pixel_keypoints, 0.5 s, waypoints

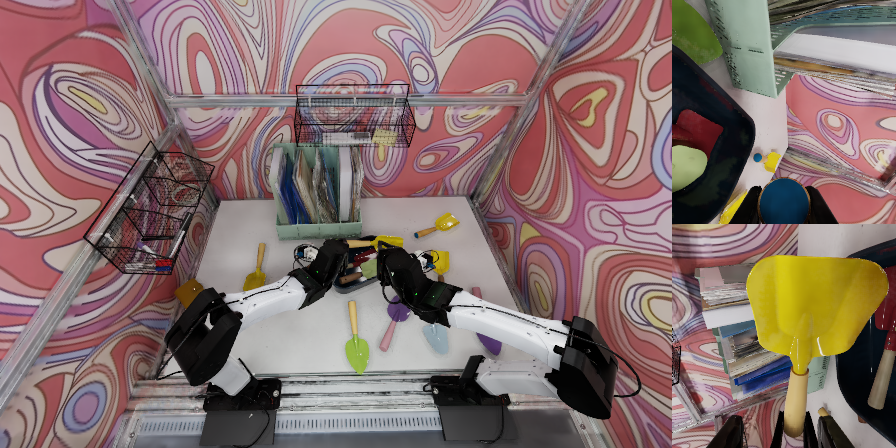R 130 79 789, -23 -45 86, 1 89 46, 42. L 20 65 849, 29 -40 87, 3 -90 -43, 24. Camera 880, 0 -64 -77

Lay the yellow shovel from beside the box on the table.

R597569562577540588590566557 L471532457485510481482518466
